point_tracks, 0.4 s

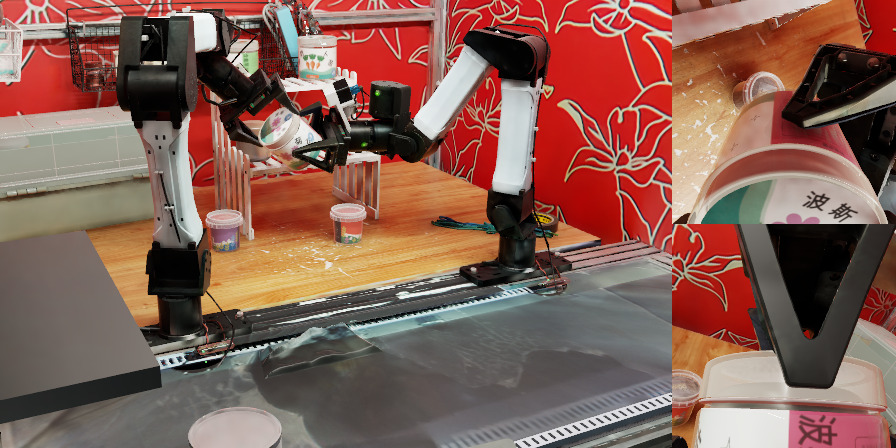R -75 -157 1453, -96 5 -29, -25 -66 71, 90. L -108 -176 1432, 60 51 62, 76 -61 -23, 83. Camera 550, 0 -95 -33
0: (357.4, 136.0, 1.488)
1: (301.1, 155.3, 1.414)
2: (288.1, 119.8, 1.492)
10: (229.1, 84.0, 1.358)
11: (296.8, 106.5, 1.420)
12: (253.9, 143.8, 1.444)

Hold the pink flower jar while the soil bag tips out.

0: (355.9, 137.5, 1.492)
1: (299.0, 156.7, 1.419)
2: (286.7, 122.1, 1.500)
10: (229.2, 83.7, 1.358)
11: (294.2, 108.5, 1.422)
12: (256.9, 140.9, 1.444)
